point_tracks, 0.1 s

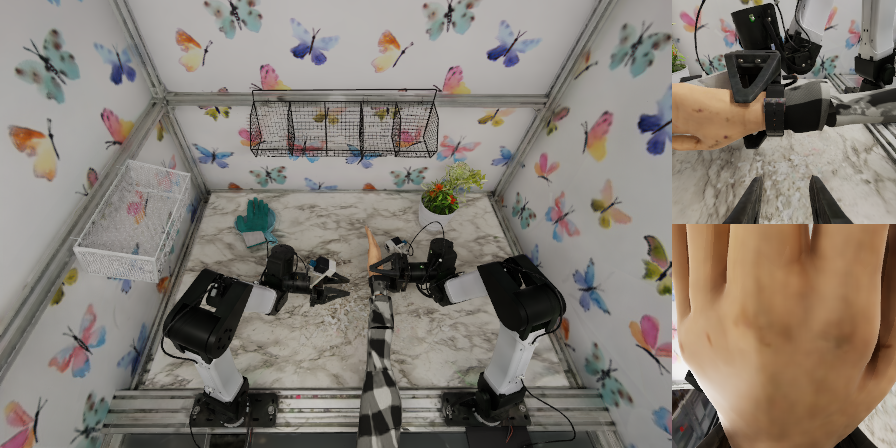R 105 137 846, -100 3 3, 4 64 77, 61. L 20 168 823, 99 11 11, -1 77 -64, 32. Camera 881, 1 -63 -78
0: (418.3, 272.7, 0.842)
1: (375.1, 266.0, 0.815)
2: (373.5, 281.2, 0.877)
10: (298.5, 283.2, 0.809)
11: (343.6, 296.0, 0.806)
12: (343.5, 278.3, 0.840)

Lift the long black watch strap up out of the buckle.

0: (418.3, 272.7, 0.842)
1: (374.7, 269.9, 0.830)
2: (373.8, 277.6, 0.862)
10: (303.9, 281.8, 0.812)
11: (349.2, 293.3, 0.811)
12: (348.2, 276.0, 0.845)
